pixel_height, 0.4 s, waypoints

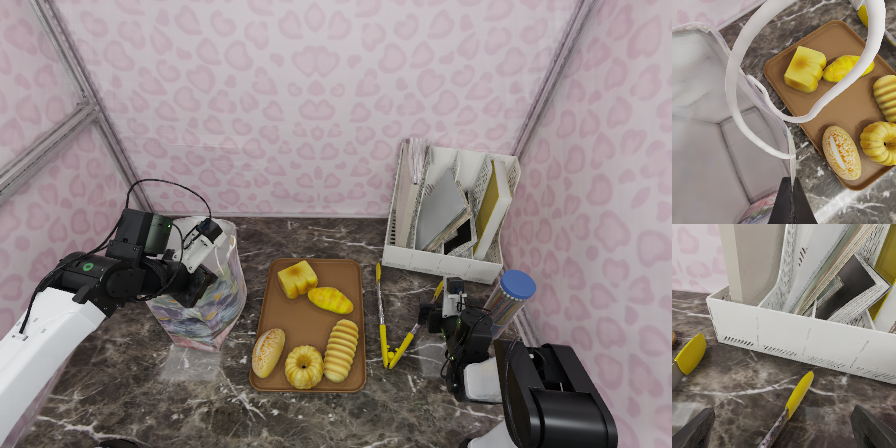R 277 713 466, -1 25 97, 100 -7 3, 93. L -239 557 397, 33 78 54, 82 5 -57, 1. Camera 810, 1 71 71, 100 -2 0

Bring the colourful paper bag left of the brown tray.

R441295097 L211279250499500500539
